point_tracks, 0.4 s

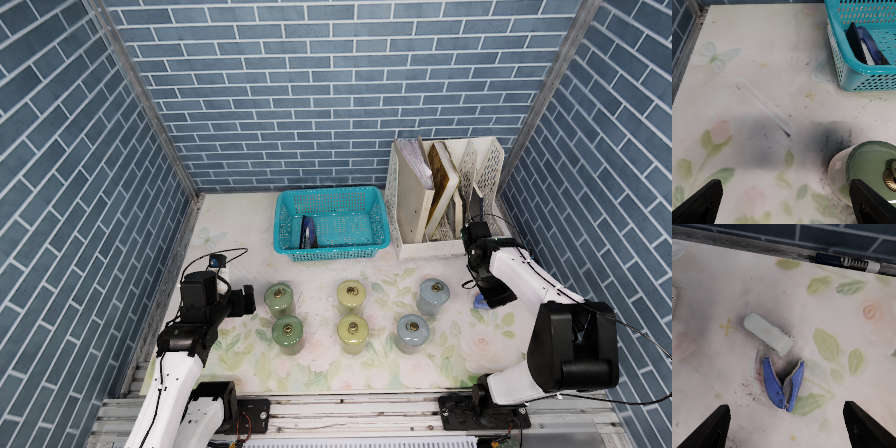R 424 173 856, 50 46 74, 22 75 -62, 82. L -267 170 814, 0 -17 99, 100 -3 -1, 89. Camera 883, -2 -63 -78
0: (486.6, 273.1, 0.768)
1: (483.7, 272.3, 0.888)
2: (503.9, 305.6, 0.824)
10: (214.0, 310.9, 0.695)
11: (253.1, 289.7, 0.813)
12: (210.7, 290.8, 0.814)

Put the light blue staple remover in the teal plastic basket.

0: (483.0, 274.8, 0.790)
1: (482.3, 274.8, 0.908)
2: (499.7, 307.7, 0.844)
10: (214.0, 310.9, 0.696)
11: (253.3, 289.7, 0.813)
12: (210.6, 290.8, 0.814)
